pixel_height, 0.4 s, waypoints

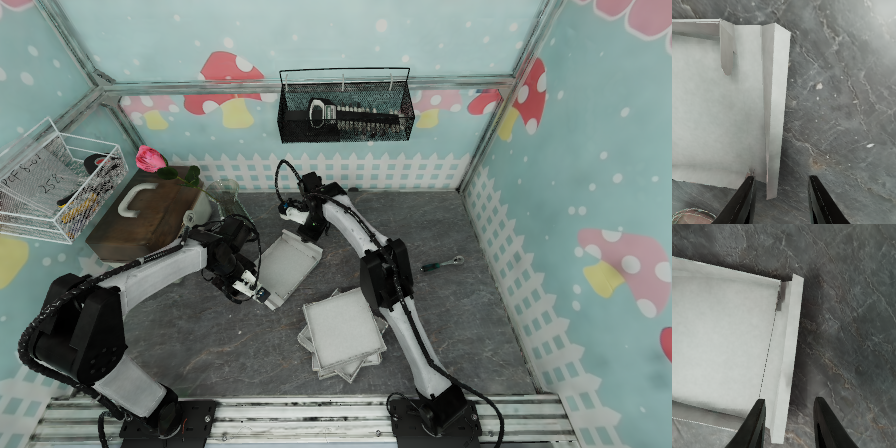R -92 720 526, -33 93 17, 40 -2 92, 34. L -261 732 359, 7 99 10, -56 12 -82, 35. Camera 796, 0 78 62, 100 0 0

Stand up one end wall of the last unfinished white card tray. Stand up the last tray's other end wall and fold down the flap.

R305235069498513504501 L249287063503515498501
